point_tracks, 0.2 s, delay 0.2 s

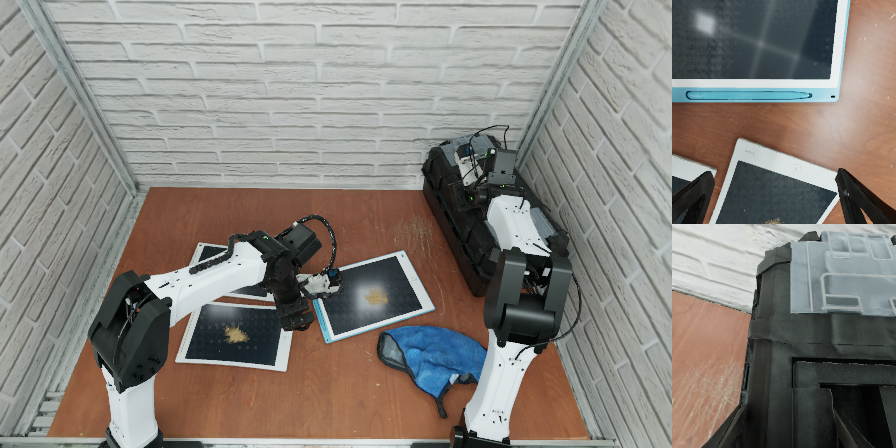R 321 -87 993, -6 -17 98, 96 -29 1, 55. L -85 192 882, 16 59 79, 30 73 -61, 89. Camera 885, 1 -63 -77
0: (482.7, 194.3, 0.875)
1: (448.4, 193.9, 0.993)
2: (476.5, 185.4, 0.994)
10: (283.9, 283.9, 0.788)
11: (304.5, 330.6, 0.849)
12: (292.5, 288.7, 0.916)

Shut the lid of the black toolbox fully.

0: (489.2, 194.3, 0.876)
1: (458.8, 192.1, 0.992)
2: (471.4, 189.5, 0.995)
10: (293.6, 288.4, 0.806)
11: (313.2, 333.4, 0.869)
12: (300.7, 292.1, 0.935)
